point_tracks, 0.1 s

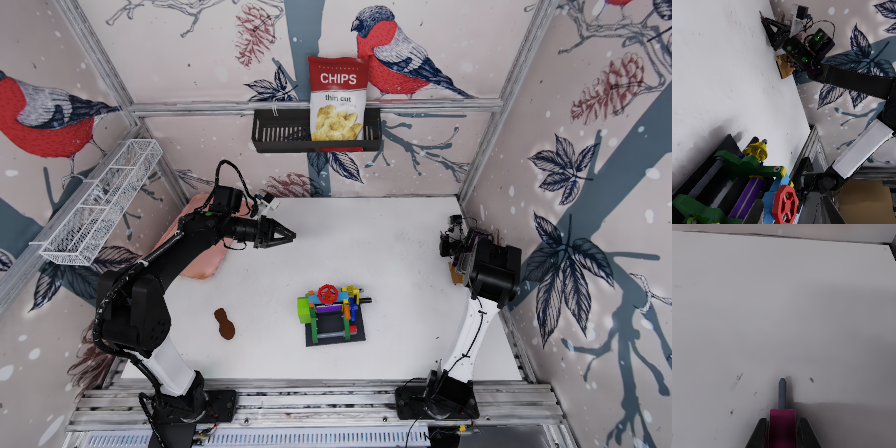R 404 50 1087, -9 -34 93, 99 -10 6, 13. L -128 37 802, 93 18 32, 36 -31 -88, 31. Camera 881, -1 -64 -77
0: (460.6, 251.4, 0.975)
1: (440.4, 238.0, 1.086)
2: (449.1, 237.1, 1.088)
10: (244.4, 229.9, 0.764)
11: (291.6, 234.8, 0.780)
12: (287.5, 239.9, 0.825)

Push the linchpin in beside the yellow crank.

0: (460.3, 242.9, 0.931)
1: (438.7, 232.0, 1.043)
2: (443.9, 232.3, 1.047)
10: (244.4, 230.0, 0.764)
11: (291.6, 234.9, 0.781)
12: (287.5, 239.9, 0.825)
